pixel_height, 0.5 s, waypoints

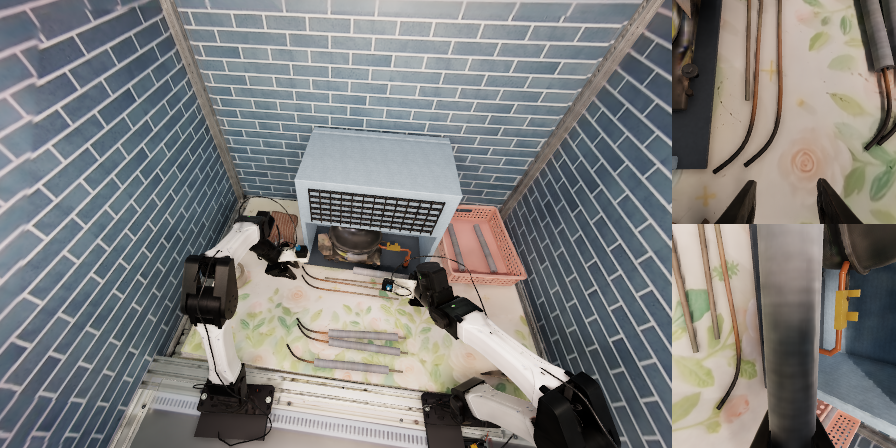R 242 760 406, -6 67 74, 13 -73 67, 20. L -137 793 452, 58 81 -12, -14 -5 -99, 40. Camera 906, 0 77 64, 100 0 0

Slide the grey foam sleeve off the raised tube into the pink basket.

R452292168483536518494 L295282116505508508500
